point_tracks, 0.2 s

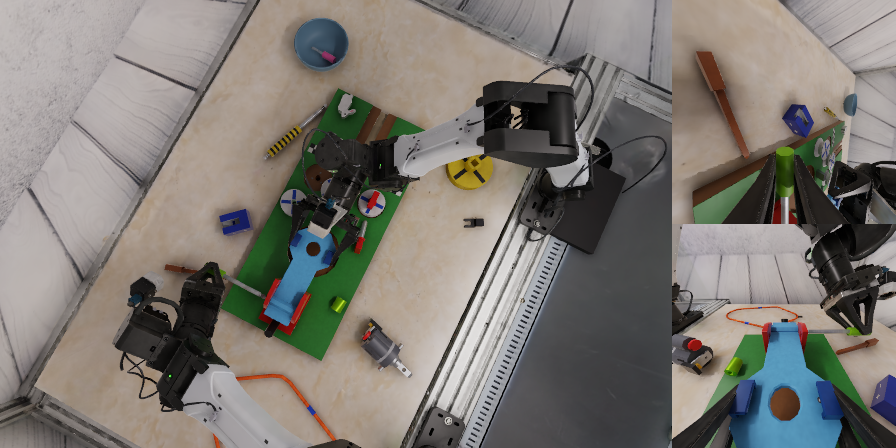R -42 45 757, -45 89 10, -89 -46 6, 82. L -234 90 759, 1 -64 77, 32 -72 -61, 15. Camera 845, 0 -13 -99
0: (342.6, 190.9, 0.745)
1: (337.6, 260.9, 0.754)
2: (289.5, 235.6, 0.760)
10: (193.3, 325.5, 0.667)
11: (212.6, 265.9, 0.748)
12: (210.1, 278.2, 0.770)

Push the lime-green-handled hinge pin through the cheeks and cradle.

0: (342.5, 190.9, 0.745)
1: (327.7, 255.7, 0.755)
2: (299.2, 240.7, 0.759)
10: (192.2, 325.7, 0.662)
11: (210.7, 268.1, 0.747)
12: (209.2, 275.1, 0.759)
